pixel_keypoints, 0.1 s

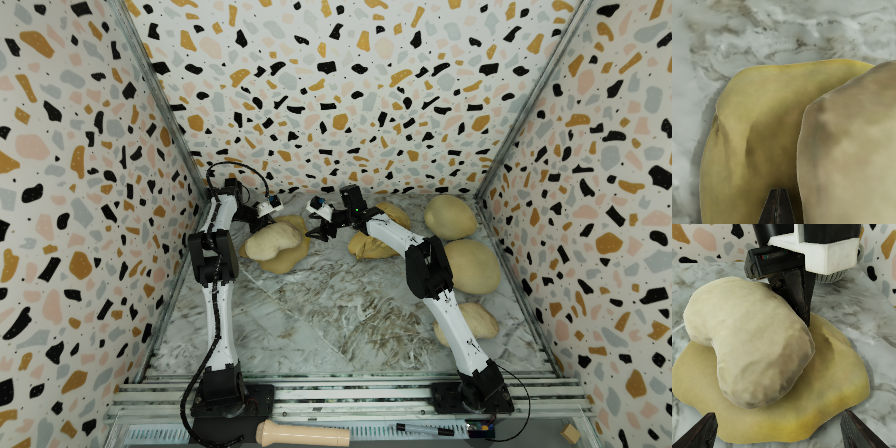R -87 4 993, -90 17 39, 11 -78 61, 76. L -228 0 1064, 63 28 72, 32 76 -57, 0. Camera 878, 2 -64 -77

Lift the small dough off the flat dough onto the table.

R507492500472517503477488497 L422488498452508484451502485
